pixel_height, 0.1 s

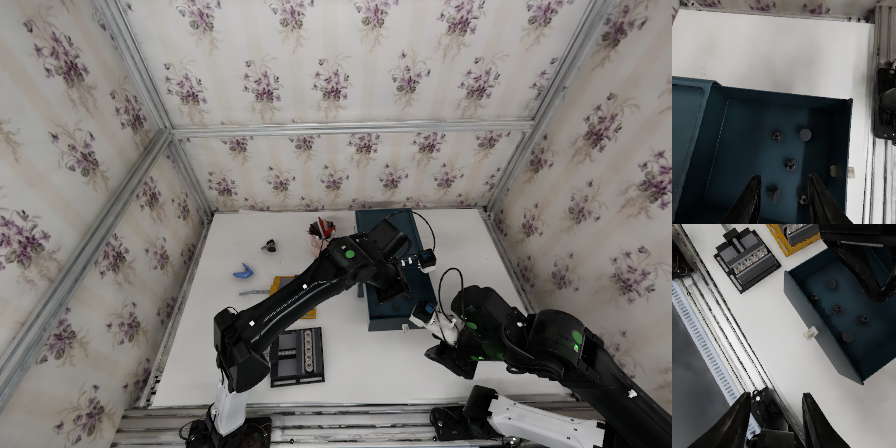R 191 630 225, -43 86 28, 52 -2 85, 39. L 149 643 371, 58 79 18, 20 8 -98, 33. Camera 904, -1 75 66, 100 2 0

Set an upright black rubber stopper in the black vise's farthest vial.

R434350273499493500501 L416296237501534501496
